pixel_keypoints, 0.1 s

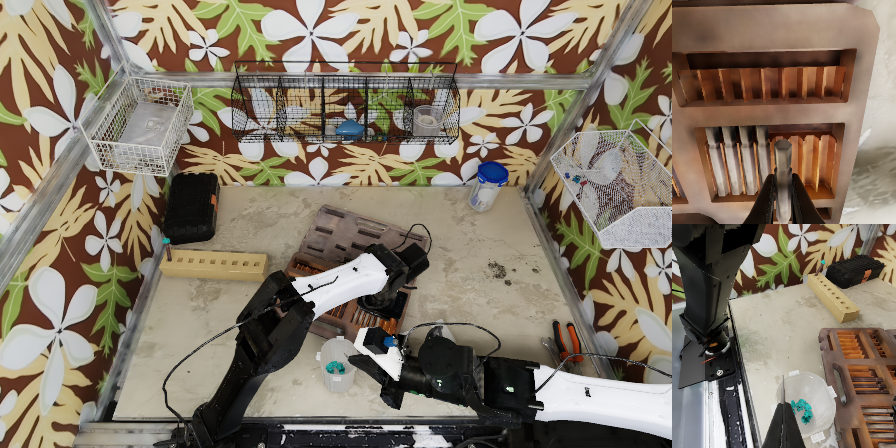R 34 242 648, -85 0 52, 36 -72 59, 2. L 107 216 891, 4 56 82, 92 29 -25, 10. Camera 885, 0 -63 -78

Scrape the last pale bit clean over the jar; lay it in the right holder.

R585727500518711502521698498 L547601501547634503539629500
